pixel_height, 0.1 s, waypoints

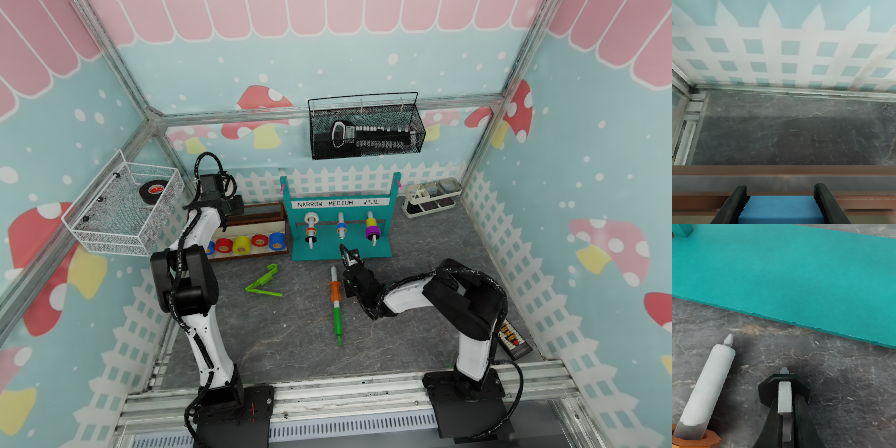R 43 819 448, -25 62 74, 95 3 30, 7. L -376 682 657, -9 68 73, 99 0 13, 44. Camera 852, -1 77 64, 100 1 0

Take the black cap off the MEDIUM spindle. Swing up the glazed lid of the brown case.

R352275033501501500536 L235207165498499500518
